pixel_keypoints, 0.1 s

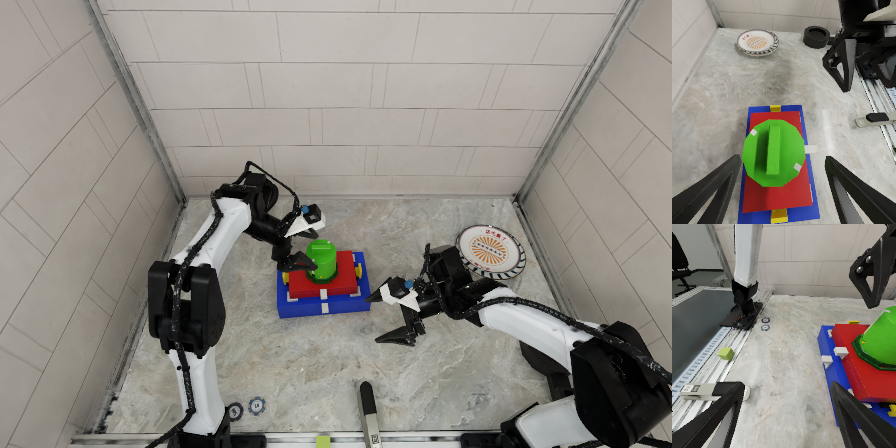R 86 202 769, -92 35 18, -16 -74 65, 88. L -55 62 848, 77 42 48, 2 73 -68, 89. Camera 886, 1 -65 -76

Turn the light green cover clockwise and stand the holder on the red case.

R594615500546675503535610498 L425513461470575462472514468
